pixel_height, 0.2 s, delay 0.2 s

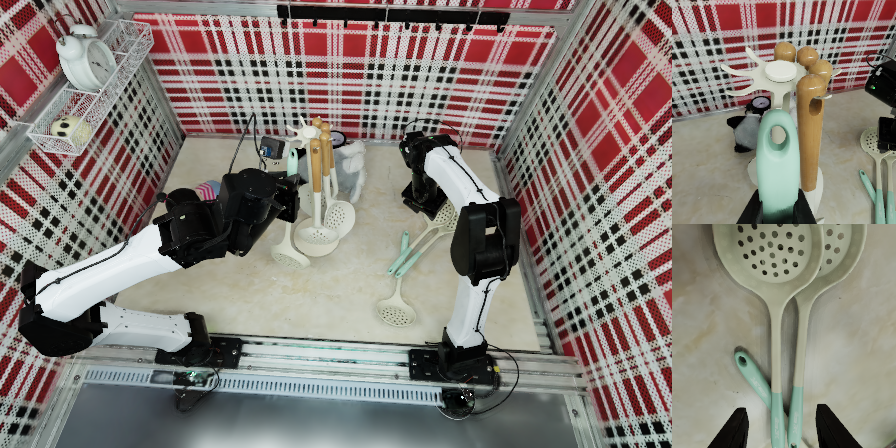R 245 753 544, 24 97 4, 75 -16 -65, 40. L -84 512 452, 35 30 89, 93 -1 -37, 19. Camera 885, 1 83 56, 100 -1 0

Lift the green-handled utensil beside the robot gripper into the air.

R427212130500499493501 L292178371500501503481
